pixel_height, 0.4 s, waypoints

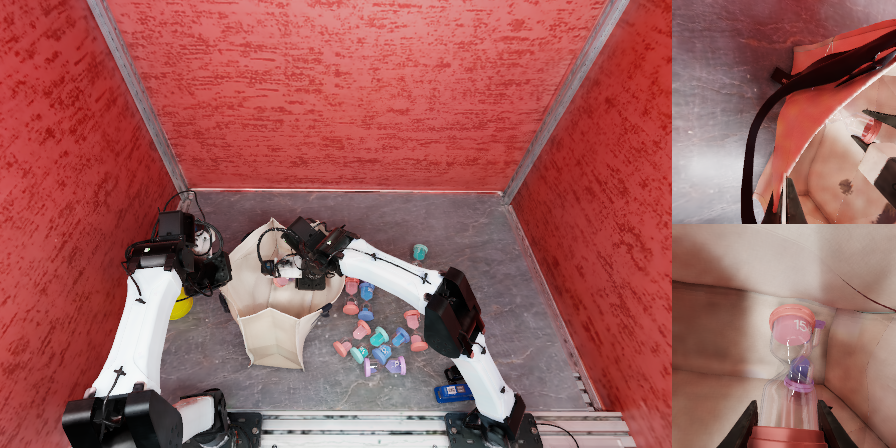R -72 765 451, -33 90 28, -6 -31 95, 42. L -236 682 397, 24 88 41, 92 -34 20, 2. Camera 888, 2 77 63, 100 -2 0

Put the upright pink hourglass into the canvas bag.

R296280090496499507496 L227277206500500500498
